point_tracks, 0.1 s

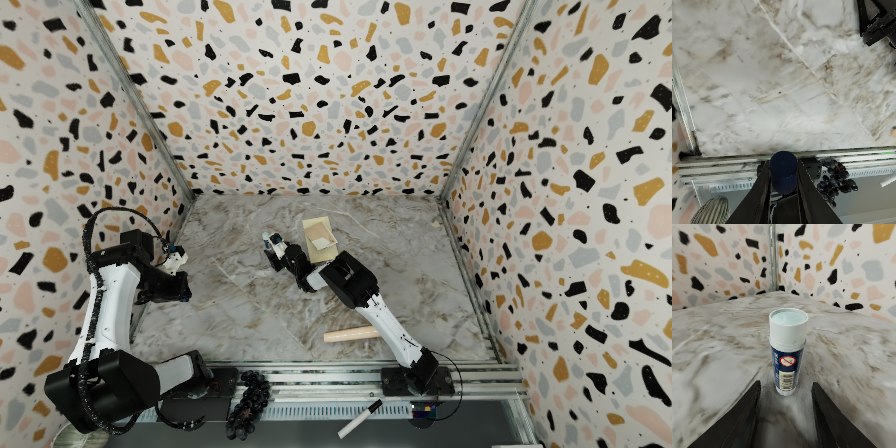R -248 93 1034, -72 -39 58, 68 -56 47, 52. L -424 197 744, 10 50 86, 99 -12 -4, 24. Camera 884, 2 -63 -77
0: (291.1, 262.7, 0.964)
1: (264.5, 253.6, 1.017)
2: (279.2, 242.6, 1.050)
10: (154.3, 281.0, 0.641)
11: (191.2, 294.0, 0.743)
12: (176.1, 295.7, 0.745)

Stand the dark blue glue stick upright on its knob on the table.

0: (295.8, 262.9, 0.923)
1: (266.8, 253.0, 0.971)
2: (283.2, 240.7, 1.007)
10: (142.4, 292.2, 0.629)
11: (174.6, 307.2, 0.729)
12: (163.6, 308.4, 0.727)
